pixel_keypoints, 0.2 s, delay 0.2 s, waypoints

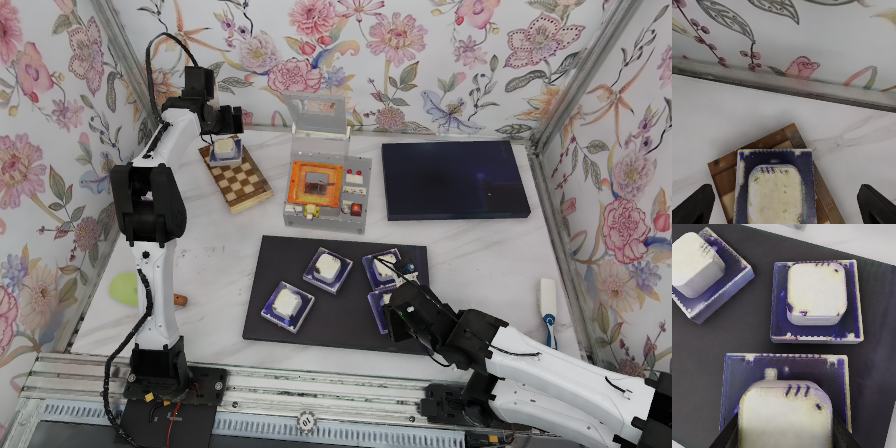R 127 173 824, -27 -6 96, 95 -21 25, 51. L -304 -263 1046, -2 -14 99, 100 -10 1, 94. Camera 865, 1 -55 -83

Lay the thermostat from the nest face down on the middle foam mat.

R589651503551627507575618500 L374355523409364523364370520
